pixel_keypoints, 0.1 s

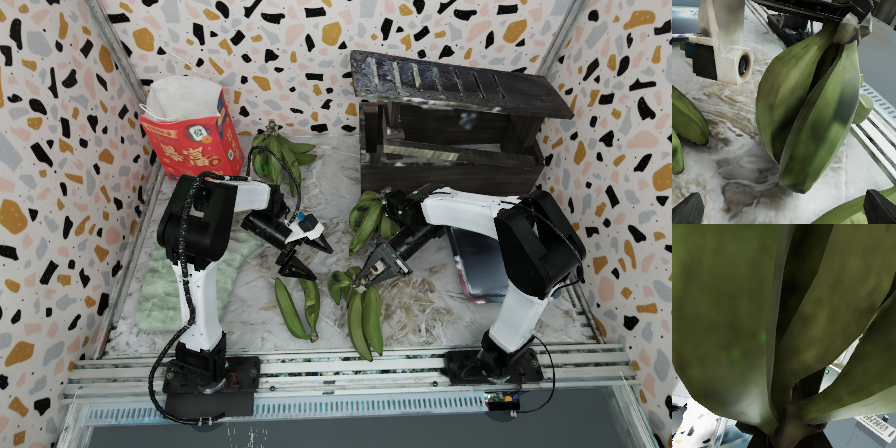R 55 119 754, -76 64 -11, 65 75 -9, 21. L -36 91 851, 83 56 3, -39 63 -67, 89. Camera 851, 0 -56 -83

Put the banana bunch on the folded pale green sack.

R568528500520575497530591500 L453526507485596511506540505
